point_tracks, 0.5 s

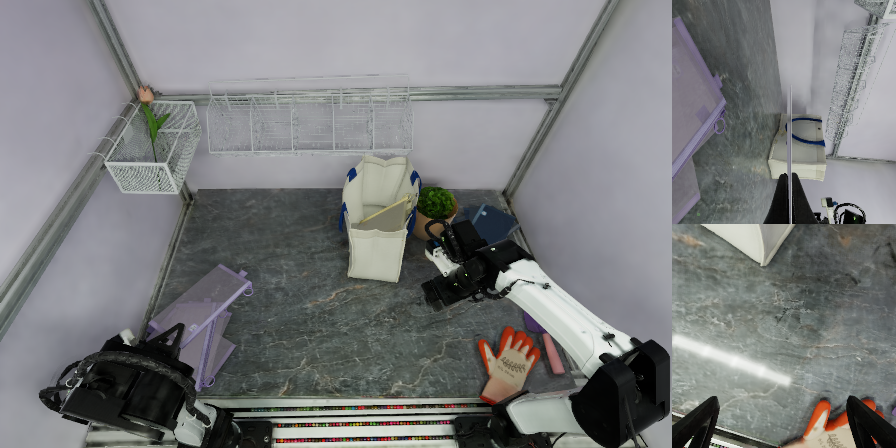R 262 164 820, -8 41 91, 91 -33 23, 95. L -357 241 777, 30 -62 72, 9 -74 -67, 3. Camera 900, 0 -63 -78
0: (466.2, 279.4, 0.711)
1: (424.5, 301.7, 0.807)
2: (464.7, 283.5, 0.834)
10: (141.5, 380.3, 0.690)
11: (178.0, 327.4, 0.770)
12: (180.2, 332.7, 0.785)

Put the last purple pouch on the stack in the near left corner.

0: (518.9, 296.3, 0.704)
1: (465.7, 311.0, 0.801)
2: (503.4, 291.8, 0.832)
10: (131.9, 416.0, 0.650)
11: (157.9, 358.9, 0.748)
12: (160.3, 364.8, 0.758)
